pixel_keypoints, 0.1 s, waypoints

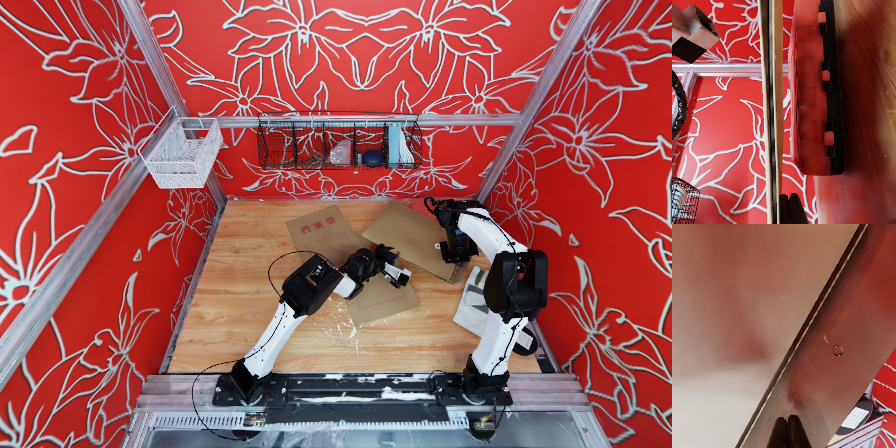R 406 130 883, 38 66 65, 92 -19 -34, 0. L 225 91 966, 83 -42 38, 0 66 75, 3. Camera 881, -1 -65 -76

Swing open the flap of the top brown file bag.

R623526489623560492630559492 L537562500562540496563537504
